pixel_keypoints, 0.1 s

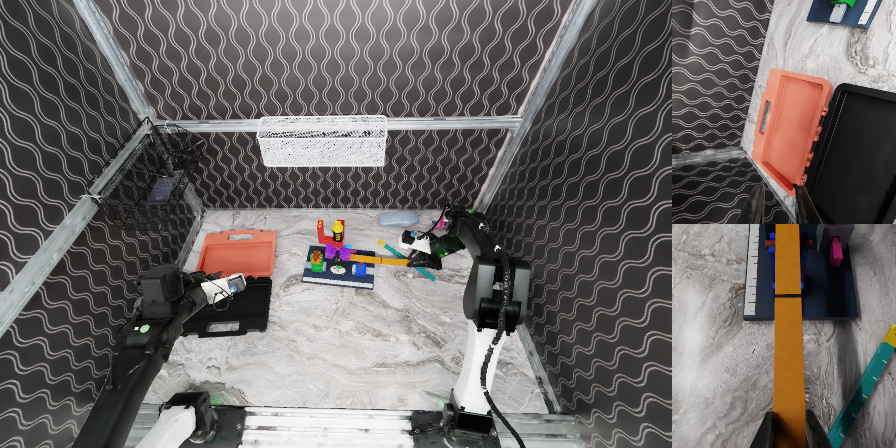R 236 119 904, -62 45 64, 13 -75 65, 19. L -304 144 747, 19 -24 95, 29 94 18, 22. Camera 870, -3 -66 -75

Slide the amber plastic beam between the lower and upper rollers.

R604531494571558504571549489 L353616500386590499383573501
